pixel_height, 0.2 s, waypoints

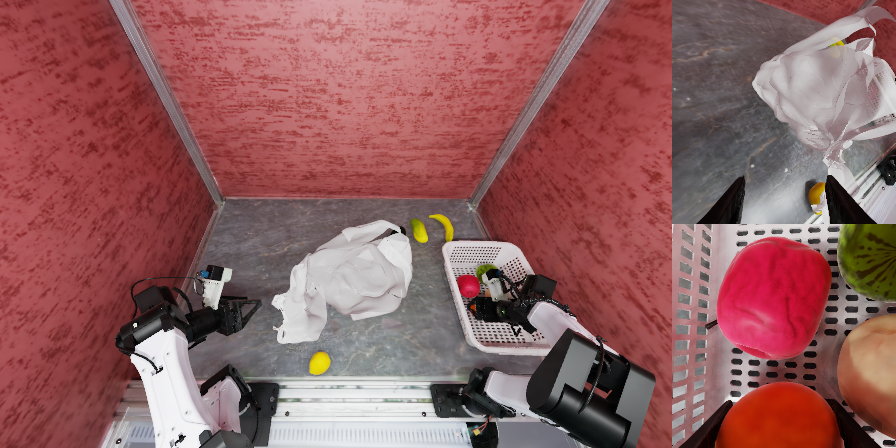R 463 761 288, -10 89 44, 100 9 3, 63. L -212 597 235, 60 53 59, 79 -50 -35, 54. Camera 799, 1 77 63, 100 -1 0

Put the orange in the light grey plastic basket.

R480306037502500500499 L249303203499500499501
